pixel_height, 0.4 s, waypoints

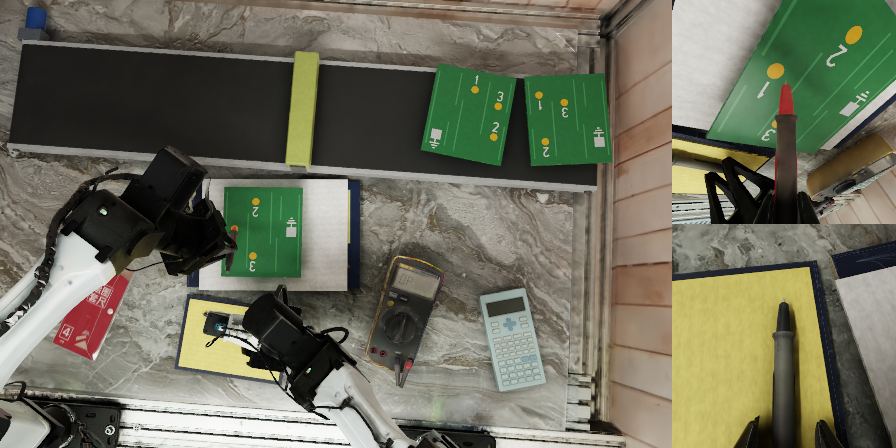R -154 953 -60, -61 78 15, 25 1 97, 32. L -175 859 61, 43 89 -12, 78 -31 55, 12. Camera 981, -1 99 11, 100 1 0

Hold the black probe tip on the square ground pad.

R247325028500500500501 L224249125499498502488
